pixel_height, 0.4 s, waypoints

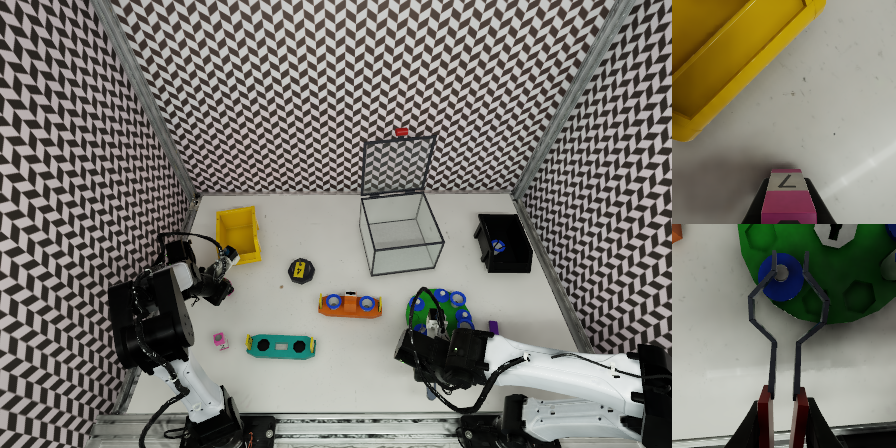R 206 804 244, 4 95 32, 100 -2 -7, 27. L -319 861 472, 25 88 41, 84 1 -54, 23. Camera 886, -1 77 63, 100 1 0

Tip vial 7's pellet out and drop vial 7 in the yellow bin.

L229286025503503497494
